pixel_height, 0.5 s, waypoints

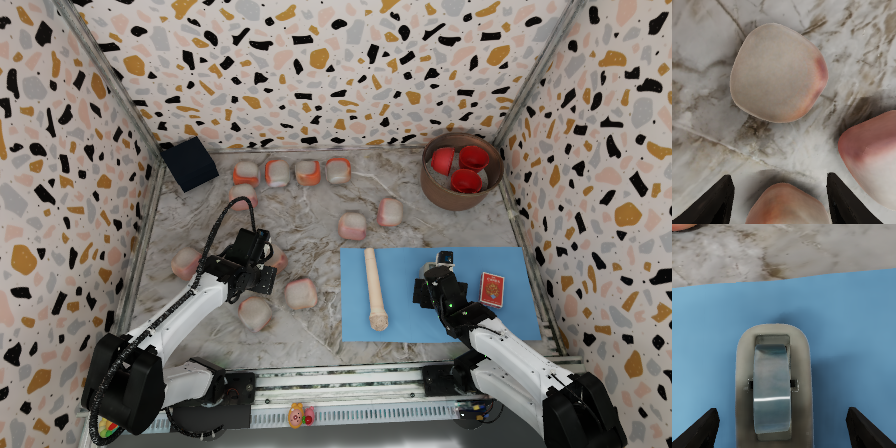R 276 933 333, 8 77 64, 99 -3 -10, 85. L -190 894 341, 8 93 35, 97 0 -23, 60. Camera 978, 1 87 49, 100 -1 0

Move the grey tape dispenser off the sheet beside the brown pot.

R431281030503497502501 L260276084500500500499
